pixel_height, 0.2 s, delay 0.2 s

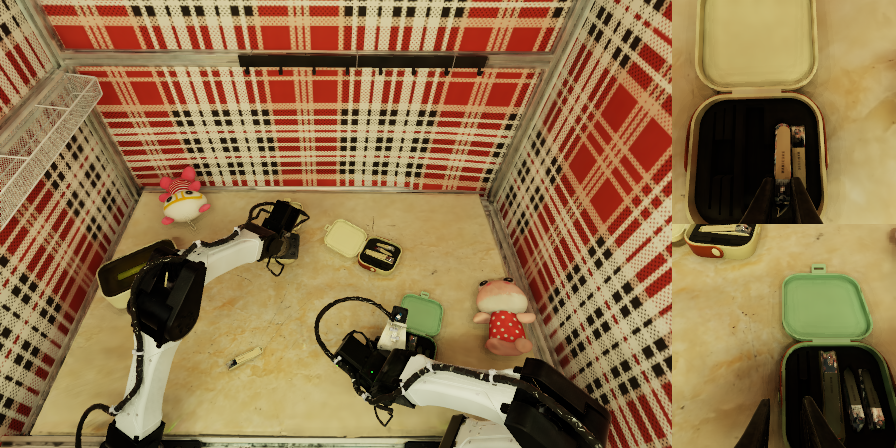R 132 825 340, 25 68 69, 94 -1 -33, 22. L -137 843 627, 4 82 57, 100 1 -8, 11. Camera 883, 1 76 64, 100 -1 0

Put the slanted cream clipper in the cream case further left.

R392345058500500500499 L284246039500500500489
